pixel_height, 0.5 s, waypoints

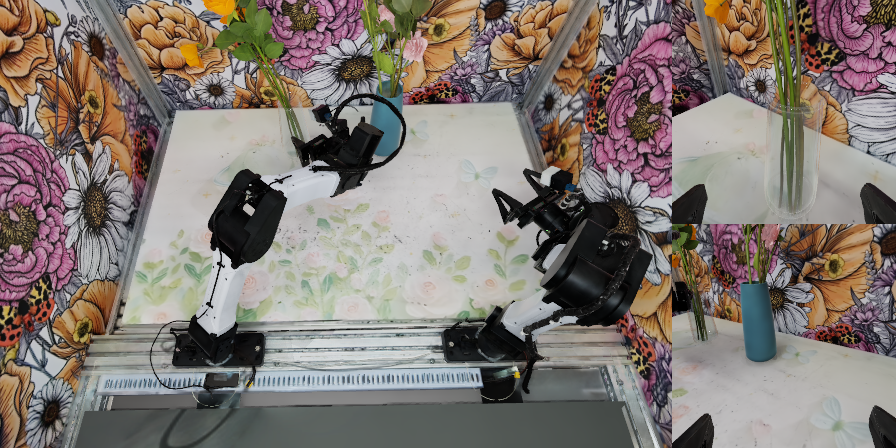R 384 702 483, -54 0 84, 84 1 54, 95. L -79 700 647, -60 14 79, 80 -1 61, 94. Camera 888, -2 88 48, 100 2 0

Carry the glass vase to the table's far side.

R513184185500500500499 L315145181495531500501
